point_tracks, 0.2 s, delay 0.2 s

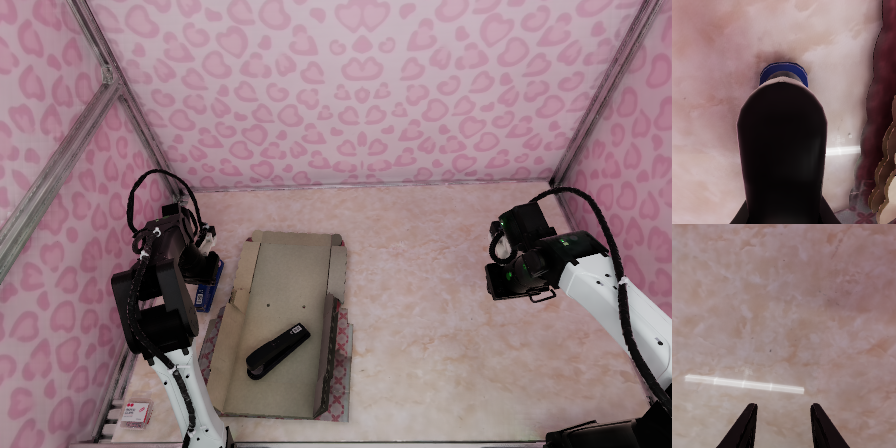R 337 127 819, 2 34 94, 99 -13 3, 35. L -327 145 1016, 7 54 84, 99 3 -11, 26. Camera 897, -5 -63 -78
0: (525.9, 273.2, 0.706)
1: (487.7, 288.3, 0.818)
2: (514.0, 284.6, 0.819)
10: (188.8, 259.1, 0.915)
11: (215.5, 281.5, 1.013)
12: (198.2, 280.7, 1.018)

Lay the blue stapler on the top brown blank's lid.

0: (526.0, 273.3, 0.706)
1: (487.4, 288.4, 0.818)
2: (514.4, 284.7, 0.820)
10: (182.5, 233.7, 0.859)
11: (210.2, 260.3, 0.957)
12: (195.1, 258.0, 0.964)
